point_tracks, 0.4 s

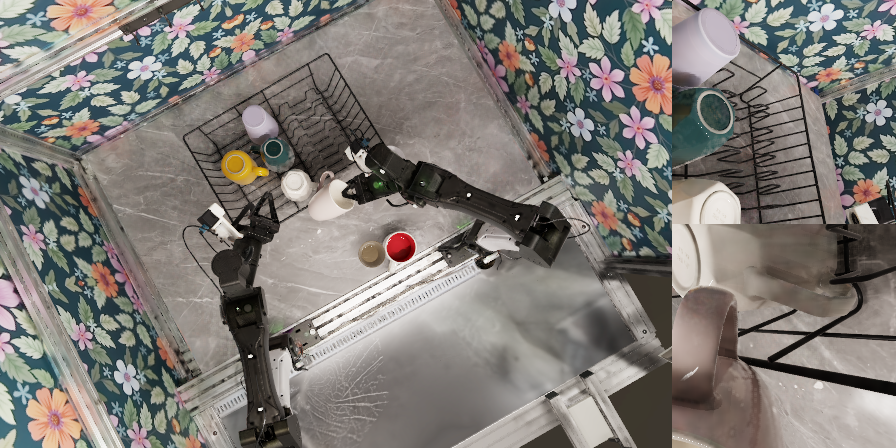R 29 -78 1059, -71 15 69, 65 -24 72, 7. L -173 -45 950, 16 -92 35, 56 -21 -80, 95. Camera 1216, 0 -5 -100
0: (386.0, 182.2, 0.976)
1: (344.3, 193.7, 1.049)
2: (351.2, 191.6, 1.068)
10: (246.0, 254.8, 0.909)
11: (269.6, 197.0, 0.904)
12: (248.2, 209.7, 0.996)

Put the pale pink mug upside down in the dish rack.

0: (375.7, 162.2, 0.963)
1: (325.6, 174.3, 0.993)
2: (328.5, 174.6, 1.012)
10: (257.0, 249.6, 0.917)
11: (278.8, 193.5, 0.885)
12: (271.8, 202.1, 0.995)
